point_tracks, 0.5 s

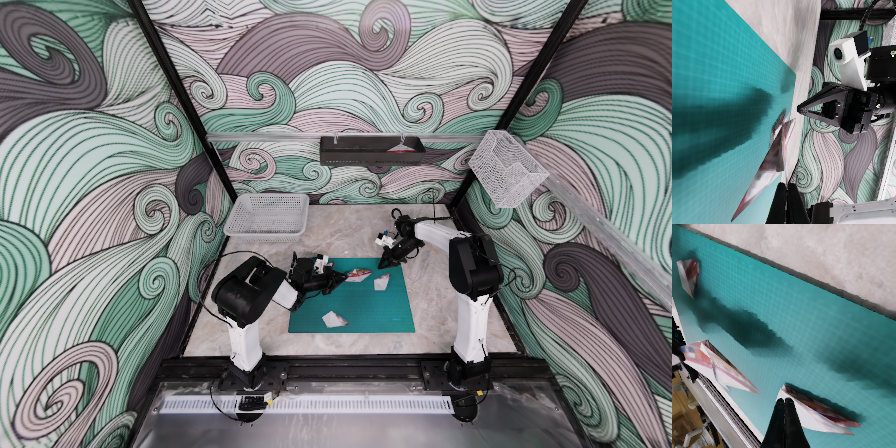R 180 172 839, -59 66 47, 75 23 62, 0. L 35 203 793, 90 -4 43, 28 -71 -64, 1. Camera 800, 0 -65 -76
0: (402.7, 248.8, 0.783)
1: (379.2, 266.7, 0.833)
2: (382.2, 267.2, 0.845)
10: (315.4, 282.7, 0.741)
11: (346.0, 276.0, 0.786)
12: (344.3, 279.0, 0.800)

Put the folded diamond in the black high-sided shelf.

0: (412.4, 248.4, 0.754)
1: (379.4, 258.2, 0.784)
2: (386.3, 262.9, 0.825)
10: (298.8, 276.4, 0.686)
11: (333.0, 267.7, 0.725)
12: (331.9, 270.8, 0.739)
